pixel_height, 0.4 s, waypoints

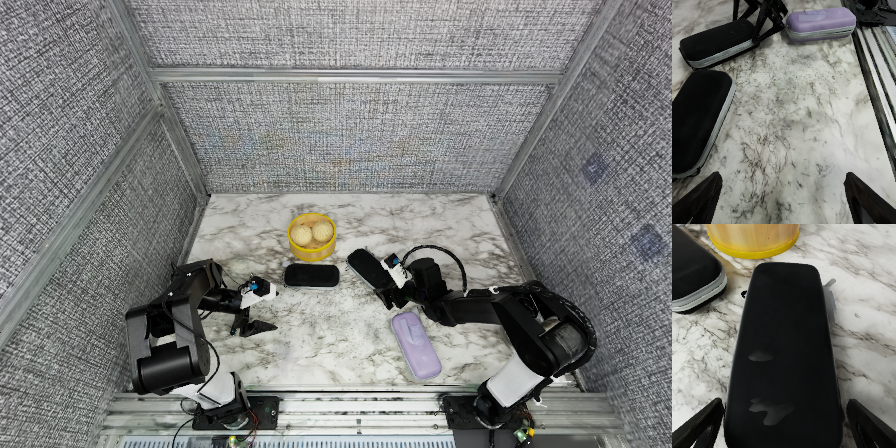R 161 841 460, -52 62 58, 74 -1 68, 91. L -164 772 341, 83 56 7, 9 -1 -100, 91. Camera 877, 0 77 64, 100 0 0

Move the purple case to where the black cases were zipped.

R389273093500500500501 L273310105500500500501
